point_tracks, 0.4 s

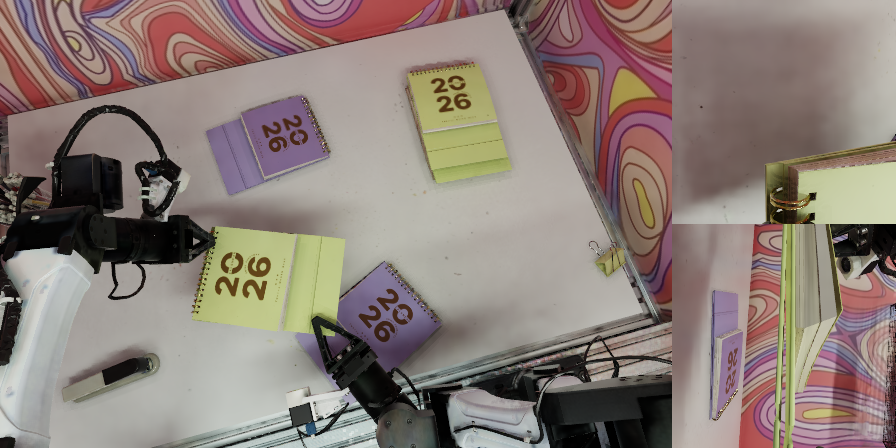R -21 151 639, -65 -71 29, -8 -31 -95, 22. L -206 28 675, 51 5 86, 86 -7 -50, 15. Camera 790, 0 -29 -96
0: (376.6, 391.7, 0.604)
1: (323.6, 326.7, 0.659)
2: (320.4, 324.3, 0.619)
10: (135.1, 240.0, 0.571)
11: (212.6, 241.0, 0.666)
12: (197.0, 242.1, 0.683)

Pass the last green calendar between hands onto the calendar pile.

0: (375.9, 391.2, 0.604)
1: (322.5, 325.7, 0.651)
2: (320.4, 324.0, 0.625)
10: (135.2, 239.8, 0.572)
11: (209.2, 241.1, 0.670)
12: (200.2, 241.8, 0.680)
